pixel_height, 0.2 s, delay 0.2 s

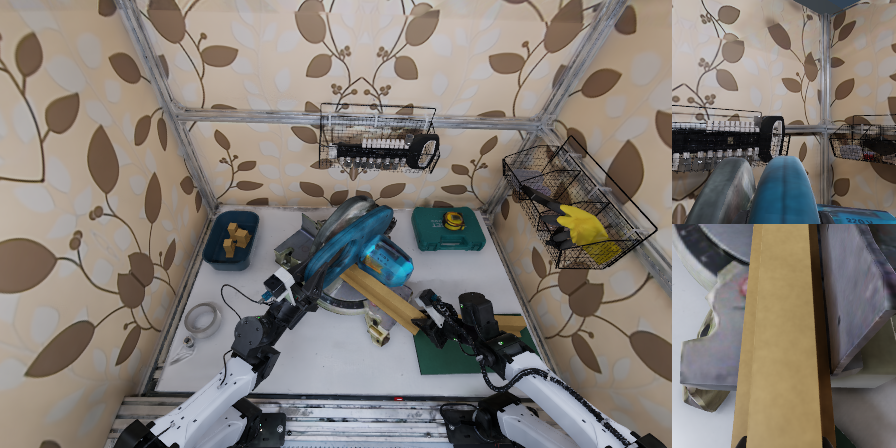R 247 794 335, -58 63 52, 66 0 75, 30. L -29 537 347, 58 -48 66, 75 0 -67, 30. Camera 909, 1 76 65, 100 -2 0

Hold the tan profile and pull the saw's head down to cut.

R419319112498501498479 L313276339505500495490
